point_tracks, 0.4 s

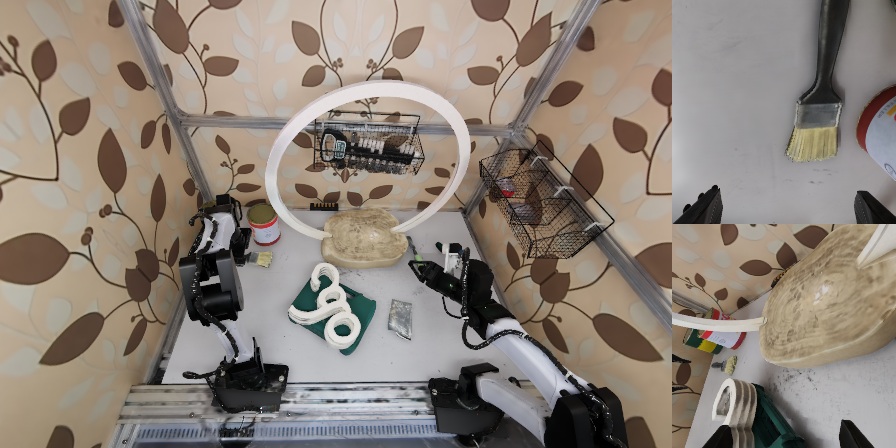R 249 131 843, -57 -35 75, 64 38 66, 59. L -314 98 930, -5 49 87, 3 -87 49, 74. Camera 909, 4 -66 -75
0: (452.3, 287.3, 0.754)
1: (411.7, 263.2, 0.817)
2: (423.3, 270.3, 0.870)
10: (232.6, 237.4, 0.825)
11: (245.2, 240.5, 0.953)
12: (239.8, 266.5, 0.907)

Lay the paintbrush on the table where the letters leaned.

0: (452.3, 287.3, 0.754)
1: (411.6, 263.1, 0.817)
2: (423.4, 270.4, 0.870)
10: (232.1, 240.7, 0.817)
11: (245.7, 244.0, 0.945)
12: (239.7, 270.5, 0.897)
